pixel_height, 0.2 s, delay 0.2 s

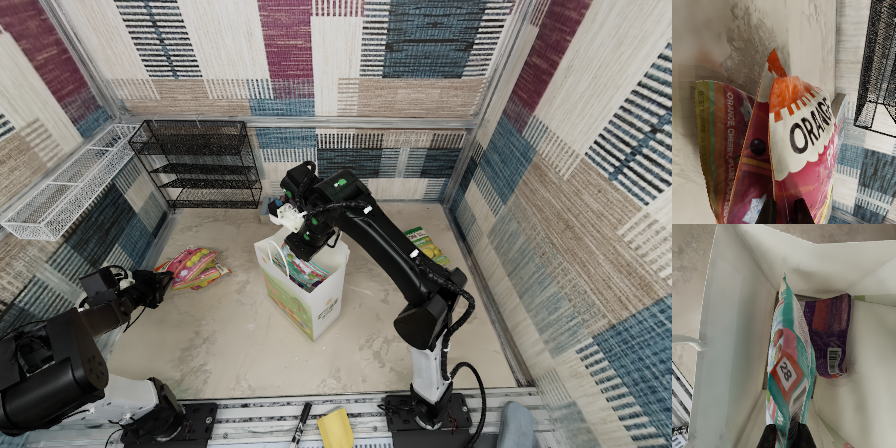R -76 522 390, -35 92 16, 58 8 81, 11. L -488 706 438, 18 51 84, 14 -86 50, 10. Camera 807, 1 73 68, 100 -1 0

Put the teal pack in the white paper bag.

R302263241487510485498 L169276099499500500498
